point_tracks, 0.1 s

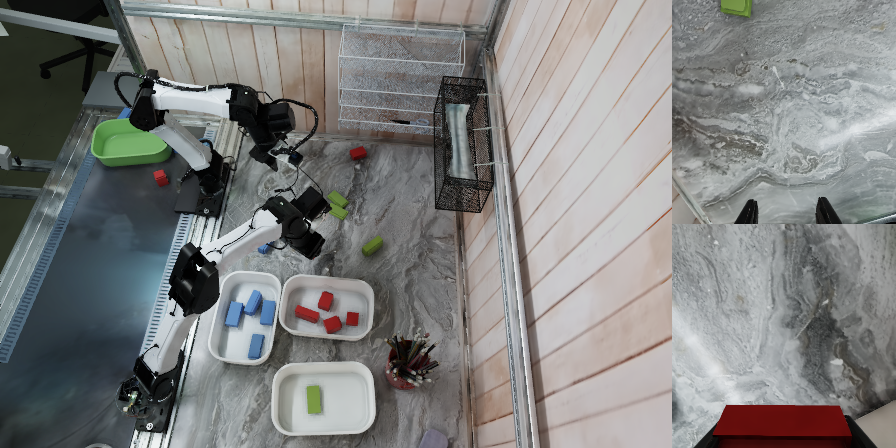R -78 62 1288, 17 34 92, 81 49 -33, 63. L -169 -177 1368, 23 49 84, -56 77 -30, 34. Camera 1233, 0 -51 -86
0: (296.8, 232.2, 1.178)
1: (295.8, 238.9, 1.302)
2: (319.5, 254.1, 1.275)
10: (263.5, 136.8, 1.267)
11: (272.7, 170.2, 1.360)
12: (283.6, 156.7, 1.376)

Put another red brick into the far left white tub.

0: (301.8, 236.5, 1.133)
1: (306.4, 244.3, 1.255)
2: (328.5, 253.1, 1.230)
10: (263.5, 136.7, 1.267)
11: (272.8, 170.1, 1.360)
12: (283.5, 156.8, 1.376)
